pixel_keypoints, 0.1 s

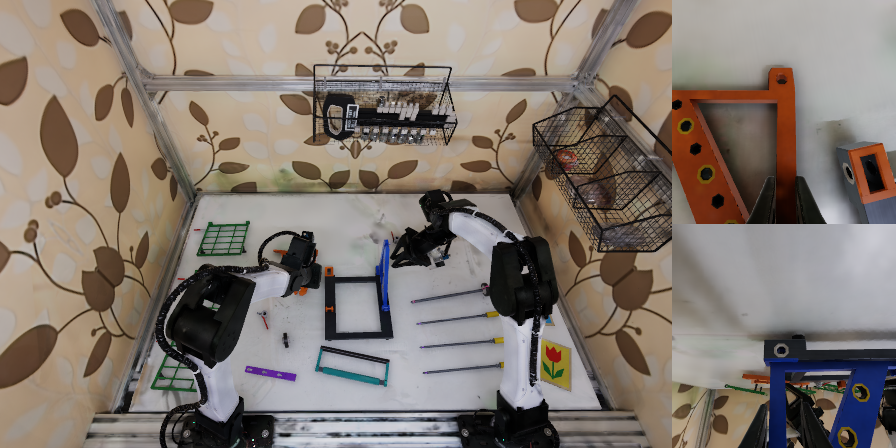R 167 103 973, -61 53 58, 4 76 -65, 22. L -79 141 1007, 15 9 98, 98 12 -16, 13. Camera 898, 0 -63 -77

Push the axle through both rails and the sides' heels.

R614518478585544493587559502 L459547434479556436472558435
